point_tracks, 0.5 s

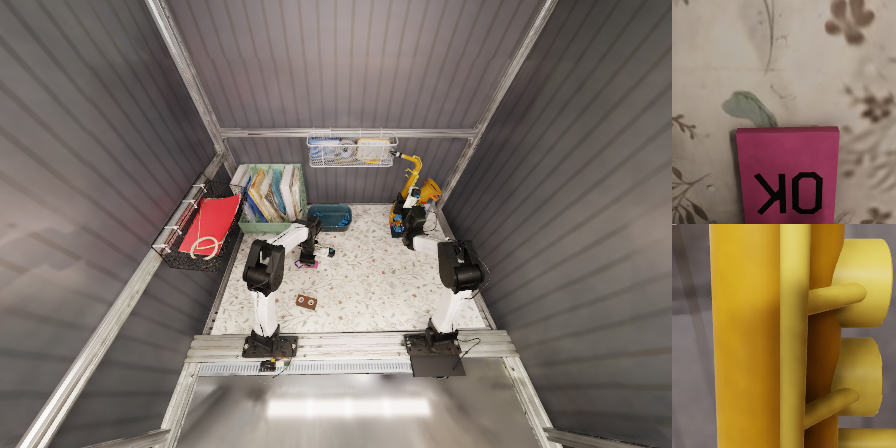R 313 -132 931, 3 -83 56, 99 9 8, 32. L -120 167 952, 0 63 78, -10 78 -62, 59. Camera 897, -1 -63 -77
0: (407.8, 216.5, 0.864)
1: (398.0, 195.0, 0.929)
2: (408.7, 196.1, 0.933)
10: (308.0, 245.6, 0.858)
11: (309.3, 266.8, 0.927)
12: (312.3, 252.1, 0.977)

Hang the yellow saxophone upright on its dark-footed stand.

0: (406.8, 219.3, 0.880)
1: (400.0, 198.7, 0.948)
2: (404.0, 199.0, 0.950)
10: (308.0, 245.5, 0.858)
11: (309.3, 266.9, 0.927)
12: (312.3, 251.9, 0.977)
